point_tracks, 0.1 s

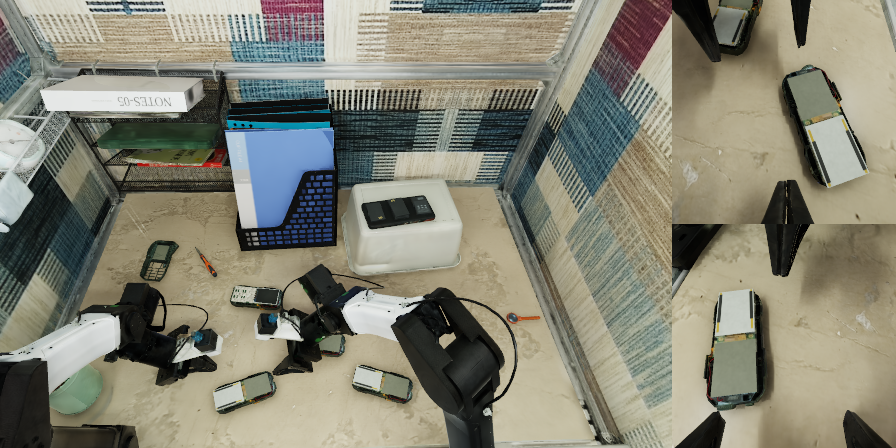R -124 268 851, -76 56 35, -22 -71 67, 79. L -255 287 824, 68 46 57, 3 76 -65, 0. Camera 879, 1 -64 -77
0: (319.0, 325.8, 0.810)
1: (279.3, 375.7, 0.818)
2: (273.5, 331.8, 0.884)
10: (154.0, 348.8, 0.755)
11: (208.6, 371.1, 0.817)
12: (210.4, 361.3, 0.830)

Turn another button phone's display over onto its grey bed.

0: (317.1, 328.9, 0.794)
1: (276.4, 380.9, 0.798)
2: (267.5, 335.1, 0.861)
10: (144.4, 361.9, 0.729)
11: (200.5, 382.9, 0.796)
12: (202.0, 372.6, 0.809)
